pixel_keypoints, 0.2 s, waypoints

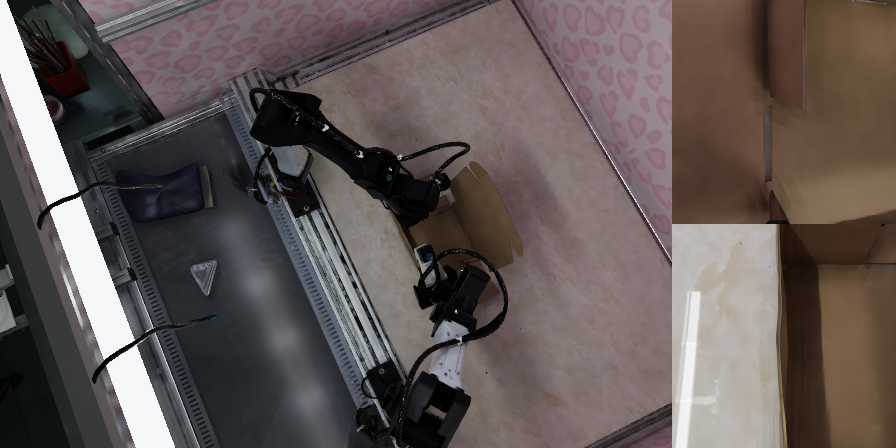R 206 112 1354, -28 -42 86, 91 -41 10, 2. L 193 -17 1381, 41 33 85, 41 76 -50, 0. Camera 1386, 0 -22 -98

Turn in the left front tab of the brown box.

R608610500583572500589568500 L562457494580490495576481495
